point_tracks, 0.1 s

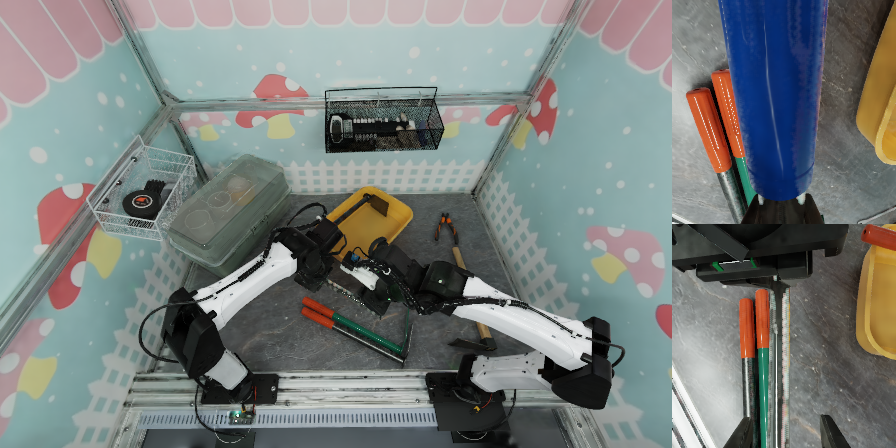R 66 165 698, -48 23 85, 54 -69 49, 35. L -46 156 797, 12 44 89, 52 -79 33, 20. Camera 882, 0 -62 -78
0: (393.3, 288.4, 0.596)
1: (356.6, 299.0, 0.684)
2: (367.5, 281.2, 0.711)
10: (311.8, 265.5, 0.691)
11: (323.8, 272.7, 0.804)
12: (316.3, 284.6, 0.791)

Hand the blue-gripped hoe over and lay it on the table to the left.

0: (396.9, 290.1, 0.591)
1: (360.8, 301.7, 0.680)
2: (371.7, 283.4, 0.707)
10: (302.0, 264.7, 0.695)
11: (316.1, 275.4, 0.803)
12: (311.6, 280.9, 0.798)
